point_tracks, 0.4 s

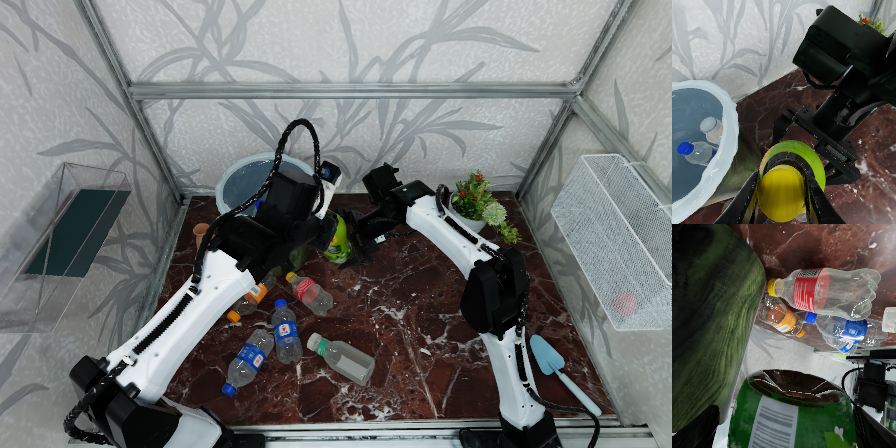R 0 57 859, -77 49 40, 36 86 -36, 90. L -24 -17 714, 34 -21 92, 87 45 -22, 31. Camera 886, 0 -64 -77
0: (377.0, 223.2, 0.811)
1: (327.7, 228.1, 0.879)
2: (344.4, 268.9, 0.839)
10: (297.6, 228.7, 0.604)
11: (335.2, 221.3, 0.708)
12: (313.1, 209.8, 0.720)

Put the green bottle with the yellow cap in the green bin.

0: (388.8, 228.4, 0.771)
1: (334.6, 240.5, 0.827)
2: (366.2, 277.2, 0.825)
10: (276.7, 232.6, 0.560)
11: (313.0, 223.2, 0.669)
12: (304.3, 217.7, 0.673)
